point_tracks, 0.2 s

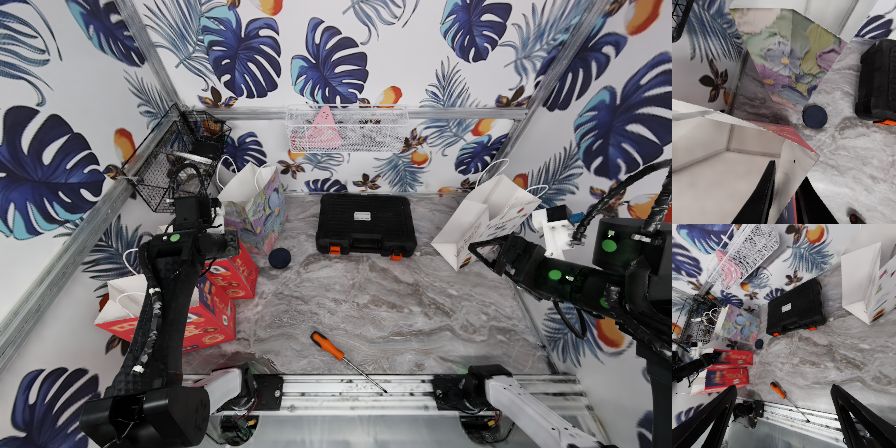R 292 64 461, -40 -17 90, 80 41 43, 94. L -297 56 668, -10 7 99, 99 -13 11, 20. Camera 798, 0 -63 -78
0: (570.5, 282.5, 0.353)
1: (473.5, 246.7, 0.437)
2: (505.5, 267.8, 0.486)
10: (209.2, 245.3, 0.548)
11: (235.1, 243.5, 0.670)
12: (219.8, 245.5, 0.665)

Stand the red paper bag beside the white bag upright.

0: (550.1, 275.8, 0.379)
1: (460.4, 249.0, 0.461)
2: (491.9, 262.9, 0.510)
10: (209.2, 245.3, 0.548)
11: (240.5, 242.8, 0.671)
12: (214.3, 246.3, 0.664)
